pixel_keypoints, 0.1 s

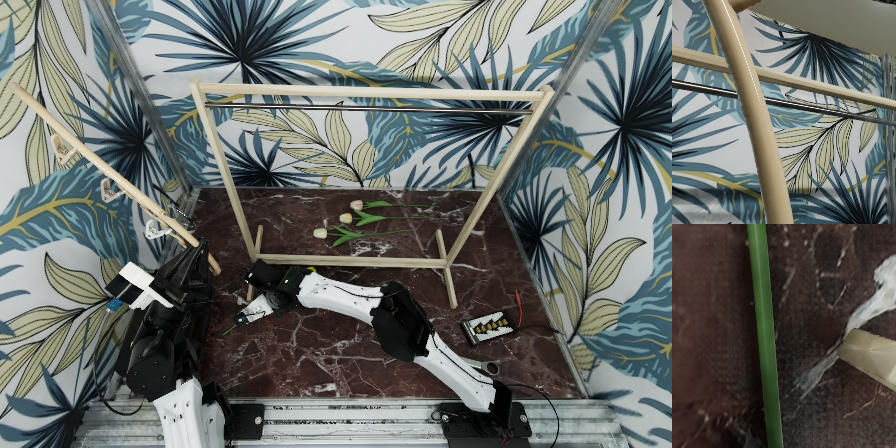R -186 218 921, -37 32 87, -53 -84 9, 7. L -221 36 531, 45 -89 -2, 83 42 -36, 7. Camera 881, 2 -62 -79

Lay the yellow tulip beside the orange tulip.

R446612434439625443436615445 L333631500370538503361529498
